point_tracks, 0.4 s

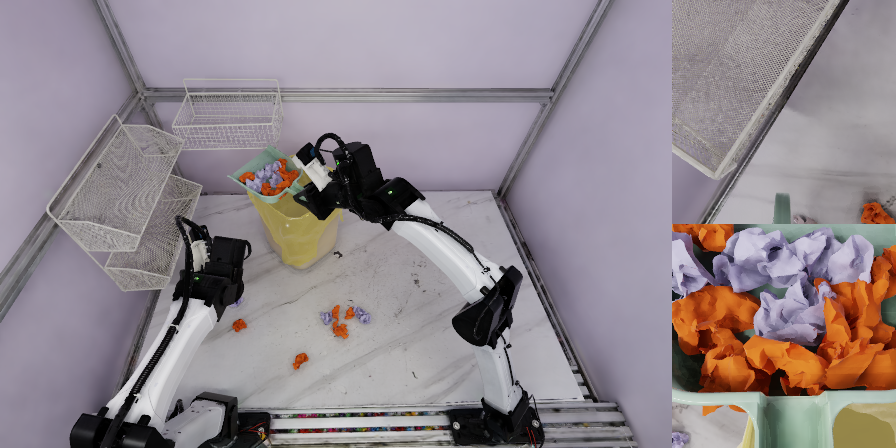R -76 -67 772, -75 -6 66, 54 -62 56, 24. L -326 116 778, -66 -3 75, 74 -14 65, 8. Camera 893, 1 -63 -77
0: (342.8, 194.8, 0.693)
1: (296.6, 200.3, 0.759)
2: (308.2, 189.2, 0.784)
10: (214.6, 282.8, 0.689)
11: (200.0, 273.0, 0.788)
12: (187.7, 275.9, 0.769)

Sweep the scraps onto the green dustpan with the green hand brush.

0: (343.2, 188.2, 0.677)
1: (298.7, 186.2, 0.748)
2: (304.3, 181.0, 0.759)
10: (214.6, 282.9, 0.689)
11: (198.4, 273.4, 0.785)
12: (189.5, 275.5, 0.772)
